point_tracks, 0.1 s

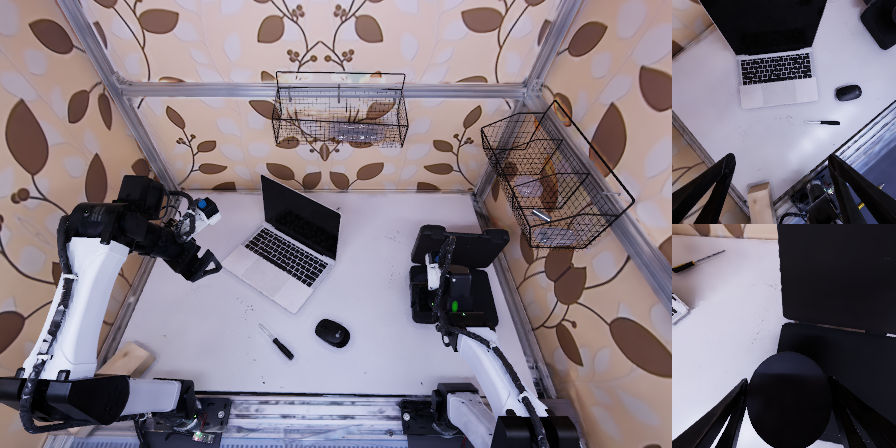R 245 168 872, -5 -14 99, 100 -7 5, 77. L -294 69 714, 31 30 90, 75 50 -43, 93. Camera 888, -1 -63 -77
0: (444.1, 303.3, 0.754)
1: (409.3, 287.7, 0.870)
2: (444.7, 284.9, 0.874)
10: (159.1, 241.6, 0.606)
11: (218.1, 269.5, 0.690)
12: (188.5, 241.8, 0.738)

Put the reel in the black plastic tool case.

0: (448.4, 300.6, 0.767)
1: (415.4, 285.4, 0.884)
2: (446.3, 283.0, 0.888)
10: (159.1, 241.6, 0.606)
11: (218.1, 269.6, 0.690)
12: (188.6, 242.0, 0.738)
